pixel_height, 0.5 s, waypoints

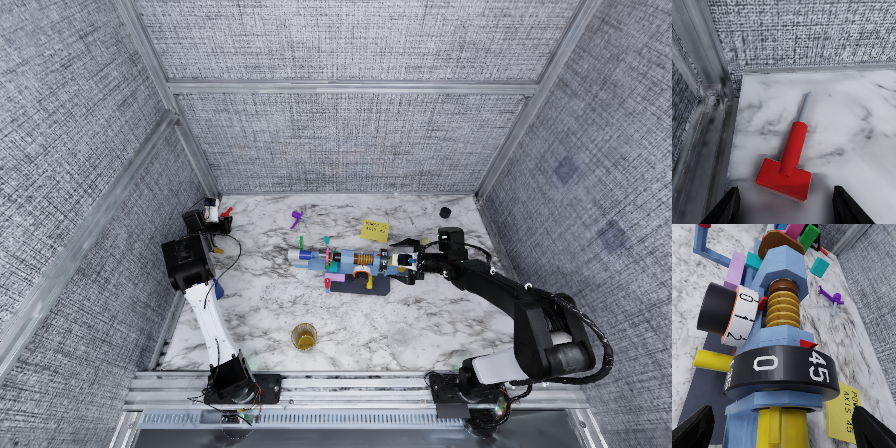R 175 736 455, -83 44 34, 7 -51 86, 87. L -459 864 735, 7 43 90, 100 -2 -7, 59. Camera 878, 0 78 63, 100 0 0

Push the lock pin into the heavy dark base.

R399261157500498502501 L224215017502502501501
